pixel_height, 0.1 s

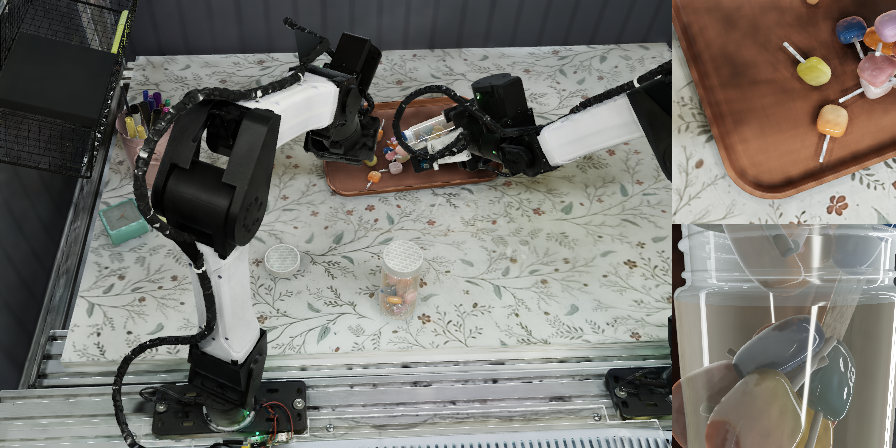R 198 791 873, -31 52 80, -35 -84 41, 54. L 17 748 771, 12 87 48, 98 -1 -22, 20. Camera 861, 0 77 64, 100 0 0

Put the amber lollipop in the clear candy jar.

R458129066500500507459 L363130134515516498499
